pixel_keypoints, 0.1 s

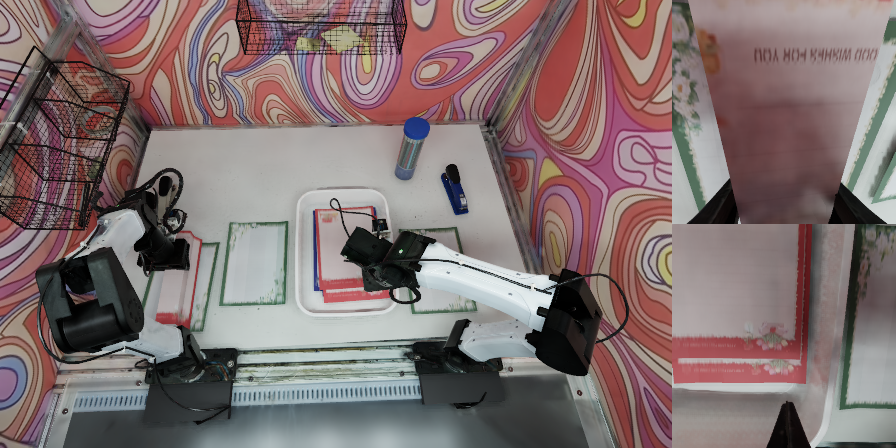R 106 118 829, 0 20 98, 99 -11 2, 0. L -400 106 904, 0 49 87, 100 -3 2, 50. Camera 900, 1 -49 -87

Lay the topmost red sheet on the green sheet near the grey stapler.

R553571500 L319532492352562493327564493
